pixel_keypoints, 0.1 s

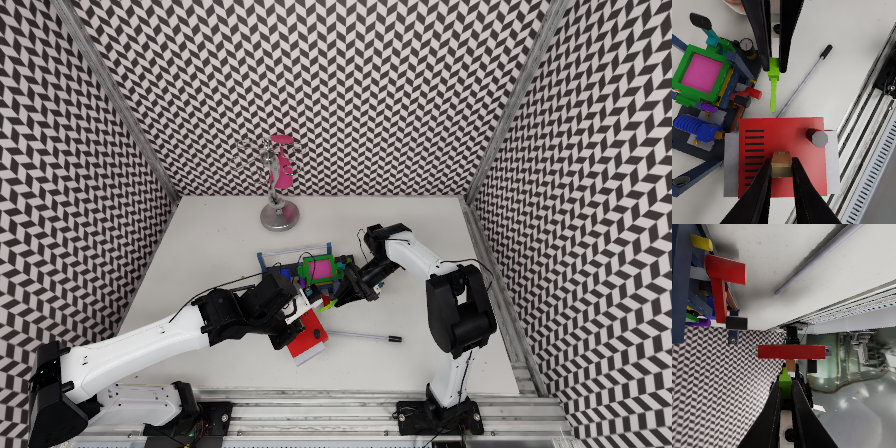R 4 195 783, -77 62 13, 47 69 -55, 11. L -91 241 738, 44 34 83, 51 66 -54, 20. Camera 880, -1 -63 -77

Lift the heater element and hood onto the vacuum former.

R533575499496616492500626500 L432642508464658511460643502
